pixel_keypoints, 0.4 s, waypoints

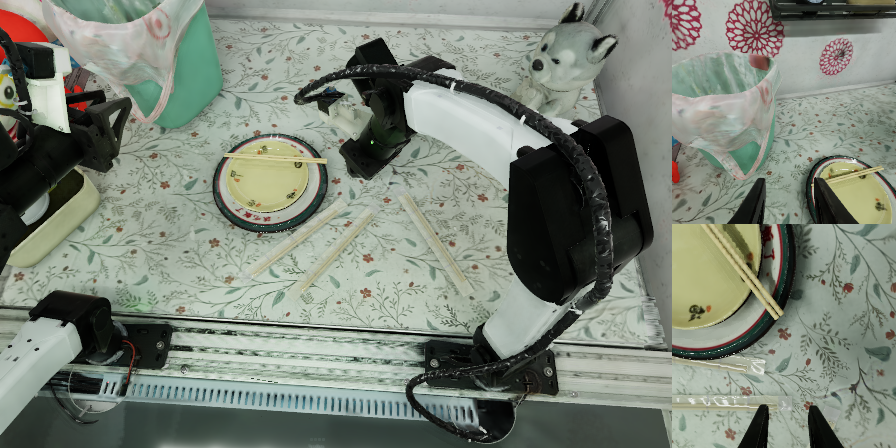R 41 -100 734, -24 25 94, 68 -64 35, 27. L -297 -158 566, 32 -71 63, 94 29 -15, 35. Camera 717, -1 -43 -90

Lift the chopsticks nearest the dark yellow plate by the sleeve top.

R593402543563455544587436535 L207404500295330499257312501
